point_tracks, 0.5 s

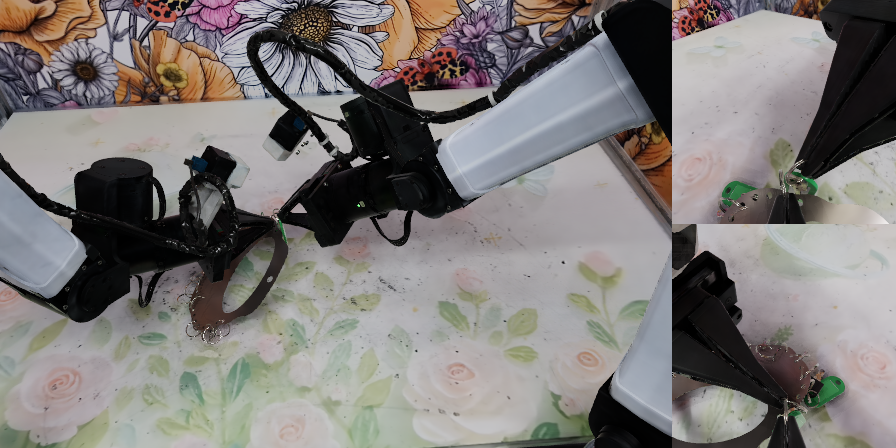R -60 -12 619, -78 21 59, 39 -58 72, 1. L -96 2 631, 79 -16 58, 56 56 -61, 2. Camera 512, -2 -71 -71
0: (364.9, 191.3, 0.547)
1: (284.7, 219.7, 0.611)
2: (292.5, 210.2, 0.626)
10: (170.3, 243.0, 0.561)
11: (266.0, 230.6, 0.624)
12: (258.1, 221.1, 0.638)

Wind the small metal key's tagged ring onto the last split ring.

0: (365.8, 194.3, 0.549)
1: (286.5, 223.5, 0.614)
2: (293.7, 214.9, 0.628)
10: (170.3, 243.1, 0.561)
11: (265.7, 230.2, 0.625)
12: (258.4, 221.6, 0.637)
